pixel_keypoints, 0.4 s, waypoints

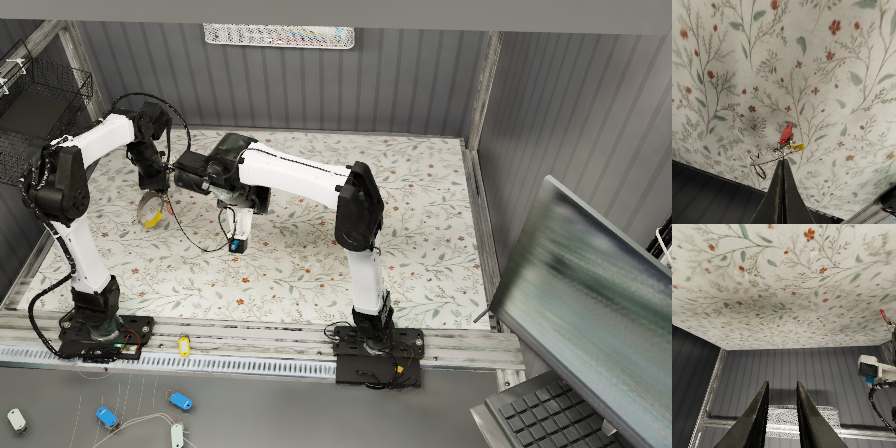R -173 -48 1133, 12 11 99, -98 -12 13, 29. L -435 -84 1332, 3 56 83, 22 80 -55, 2. Camera 1045, 0 -68 -73

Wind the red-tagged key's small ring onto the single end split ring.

R403452500432469500407464501 L317412510334464508333458505
